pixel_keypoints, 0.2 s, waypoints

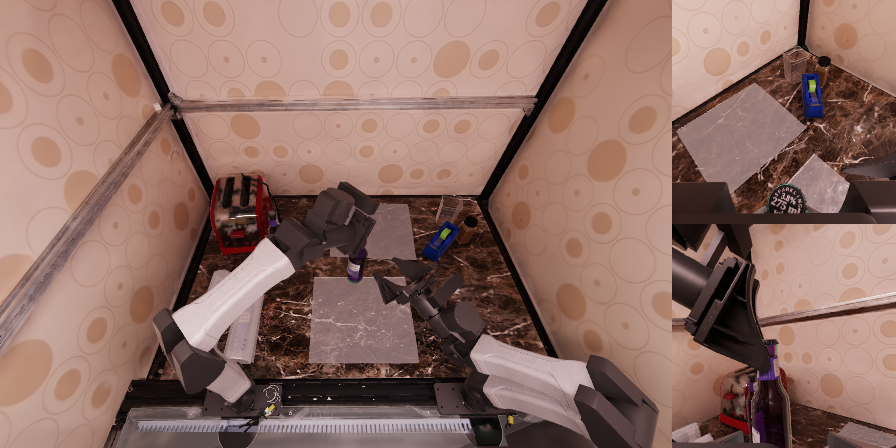R 129 115 727, -60 -76 23, 75 -45 49, 73. L 55 44 712, 58 -9 81, 71 55 -45, 27. Camera 876, 0 -64 -77

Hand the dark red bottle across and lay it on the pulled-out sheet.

R580632523533601526556563526 L492532476526520484519514468
